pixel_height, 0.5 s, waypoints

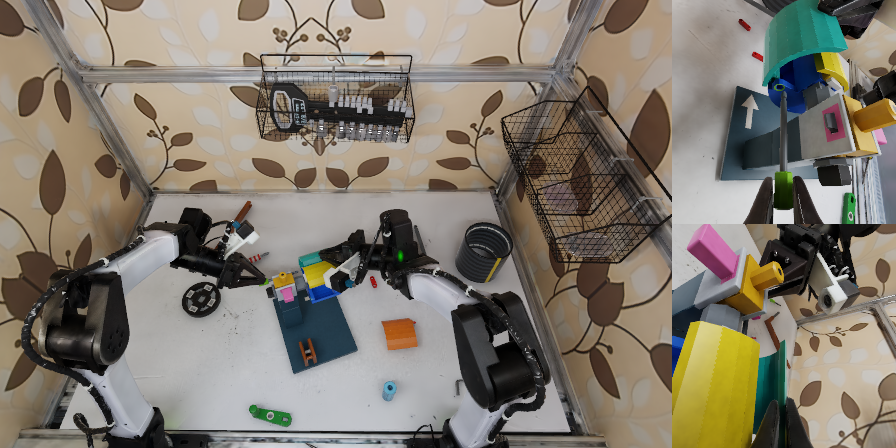R -37 704 480, -92 29 26, -15 -89 44, 5. L -191 753 450, 86 50 -6, 26 -55 -79, 12. Camera 901, -1 78 63, 100 2 0

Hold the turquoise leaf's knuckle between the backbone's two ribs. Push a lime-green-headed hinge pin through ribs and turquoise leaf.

R326256198498501500495 L259278148500500500488
